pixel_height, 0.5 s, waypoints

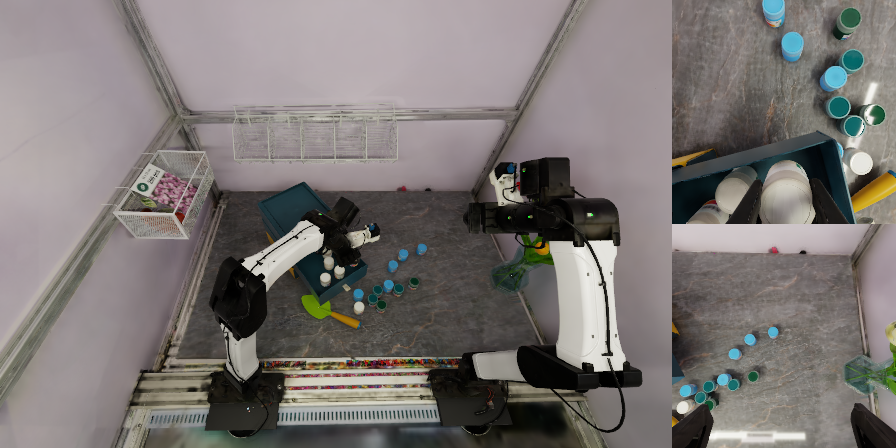R 363 501 421, -1 77 64, 100 0 2, 89. L 60 728 452, 42 89 16, 35 1 -94, 32. Camera 891, 1 78 62, 100 -1 0

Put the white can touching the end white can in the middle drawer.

R486218390500500500500 L352265119498499502493
